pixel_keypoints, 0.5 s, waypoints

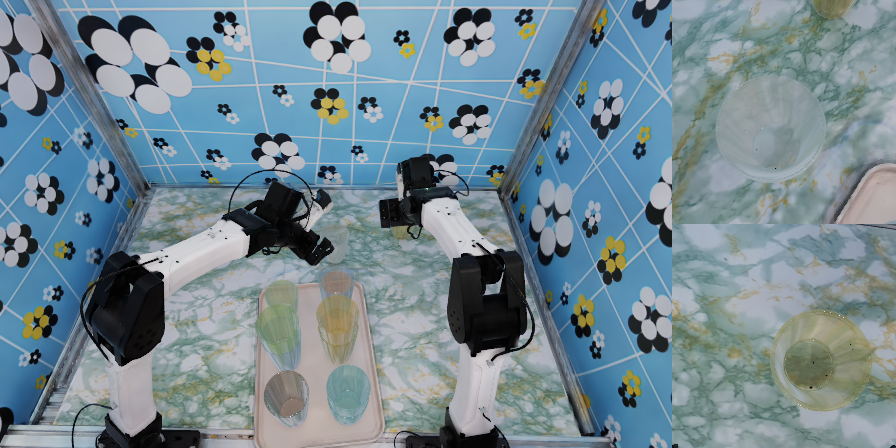R 168 -25 976, -5 6 100, 99 -10 5, 87. L -47 34 927, 50 12 86, 68 56 -47, 93. Camera 889, -1 -64 -77

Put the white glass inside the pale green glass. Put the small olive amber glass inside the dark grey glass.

R583478563550487556591483555 L463511561507537552477496554
